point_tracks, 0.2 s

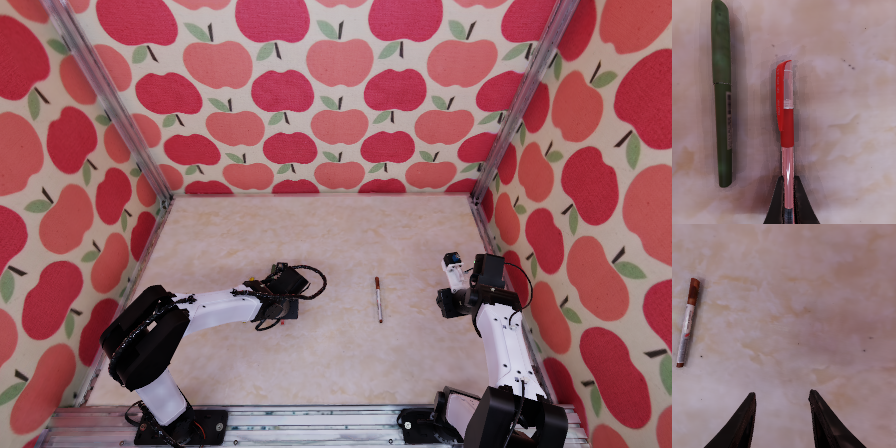R 291 197 842, -9 20 98, 98 -13 11, 44. L -150 236 934, 0 24 97, 100 1 -1, 8. Camera 886, -1 -64 -77
0: (470.8, 301.7, 0.725)
1: (436.3, 301.9, 0.839)
2: (459.7, 297.9, 0.846)
10: (276.4, 306.1, 0.818)
11: (288.8, 306.0, 0.934)
12: (279.2, 305.9, 0.934)

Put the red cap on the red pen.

0: (470.8, 301.8, 0.725)
1: (436.2, 302.1, 0.839)
2: (459.7, 298.1, 0.846)
10: (276.4, 306.1, 0.818)
11: (287.5, 306.0, 0.934)
12: (280.5, 305.9, 0.934)
